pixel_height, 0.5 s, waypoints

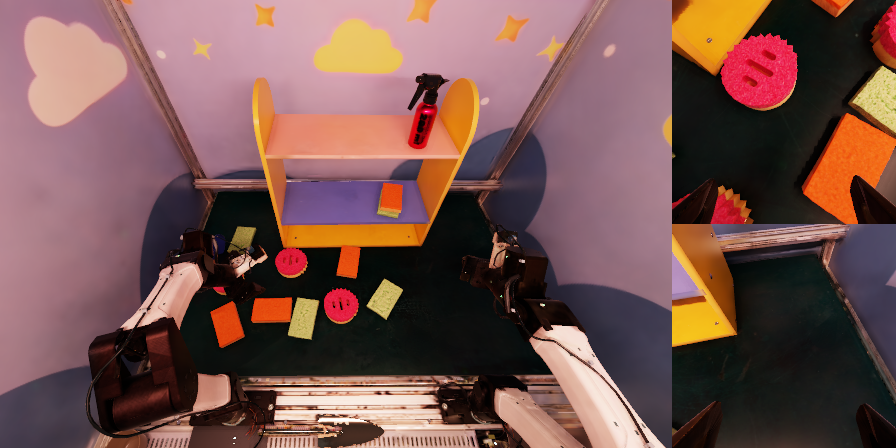R 404 611 357, 18 60 78, 98 -1 -22, 96. L -235 693 358, 48 80 37, 55 6 -83, 93. Camera 799, 1 78 63, 100 -1 0

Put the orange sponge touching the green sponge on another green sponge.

R484270176498491502501 L255292096487536513499
